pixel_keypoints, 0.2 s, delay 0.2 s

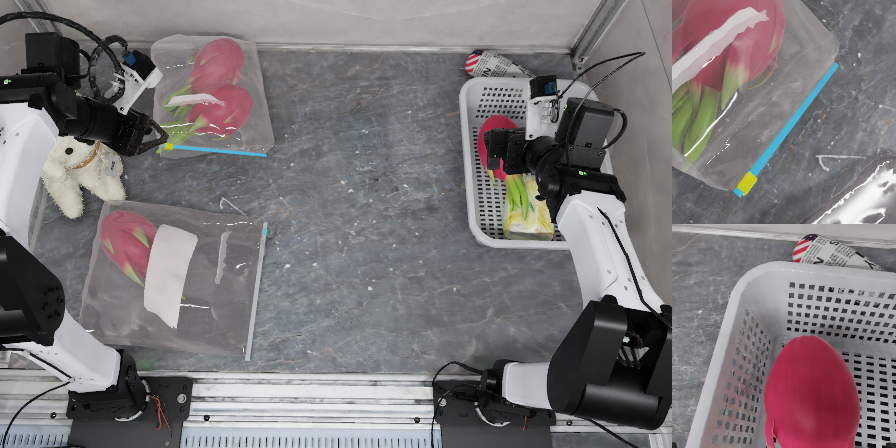R 307 -151 859, -10 -46 88, 99 -9 6, 92. L -304 -152 838, 41 0 91, 81 46 -37, 34. Camera 909, 1 -38 -92

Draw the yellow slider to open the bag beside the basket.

R714400484647365483715356483 L250314530326355513312320516
